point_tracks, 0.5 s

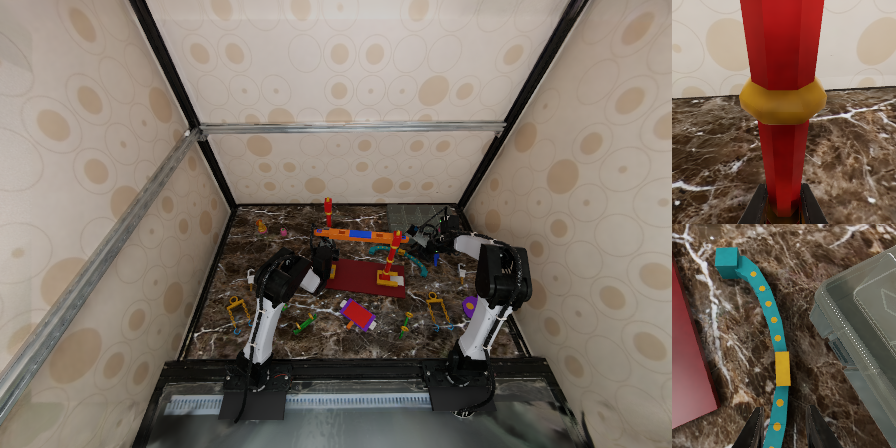R 314 107 1004, -53 20 82, 52 -69 51, 25. L -28 65 1019, 12 -63 77, 99 9 -7, 18. Camera 897, 0 -65 -76
0: (437.8, 246.1, 0.905)
1: (410.3, 254.0, 0.992)
2: (414.3, 245.9, 1.015)
10: (325.0, 260.7, 0.927)
11: (333.8, 239.9, 1.018)
12: (324.8, 239.0, 1.021)

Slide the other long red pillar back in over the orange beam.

0: (437.8, 246.1, 0.905)
1: (410.3, 254.1, 0.992)
2: (414.3, 245.9, 1.015)
10: (325.0, 260.6, 0.926)
11: (332.3, 239.9, 1.019)
12: (326.5, 239.4, 1.021)
